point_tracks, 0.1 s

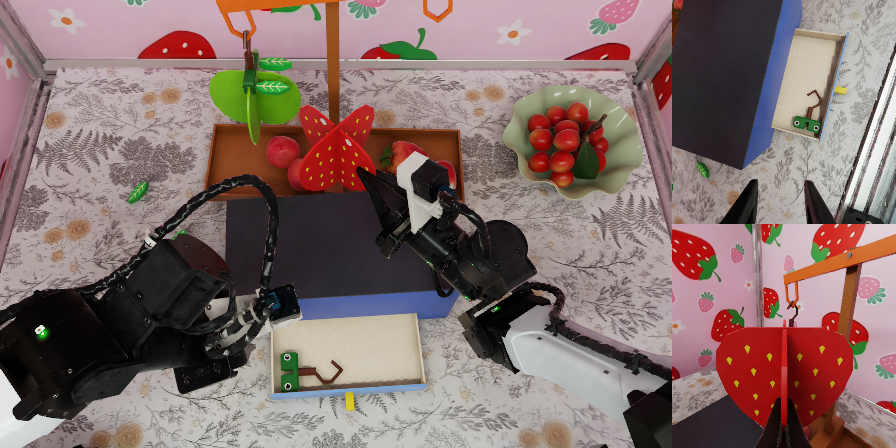R 39 -59 692, -71 -68 20, 71 -65 29, 3. L -109 124 648, 39 14 91, 29 92 -26, 34. Camera 867, -1 -43 -90
0: (441.0, 243.2, 0.669)
1: (361.4, 181.0, 0.689)
2: (374.2, 169.5, 0.696)
10: (171.6, 337.6, 0.539)
11: (246.3, 356.4, 0.641)
12: (234.4, 310.2, 0.656)

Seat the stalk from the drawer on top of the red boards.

0: (441.1, 243.2, 0.669)
1: (362.1, 180.4, 0.690)
2: (373.5, 170.2, 0.696)
10: (203.4, 344.8, 0.568)
11: (253.2, 371.7, 0.674)
12: (244.2, 326.6, 0.690)
